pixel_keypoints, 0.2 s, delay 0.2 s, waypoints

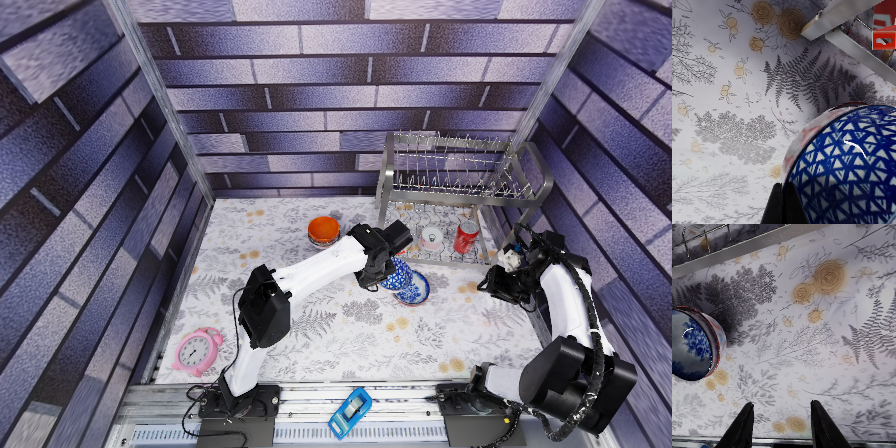R 414 180 791, -23 38 90, 90 42 5, 38. L 109 151 821, 15 43 89, 92 -38 3, 4. Camera 884, -1 -64 -77

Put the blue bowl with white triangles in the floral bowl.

R701584480651589482673604484 L553558497557574497552577498
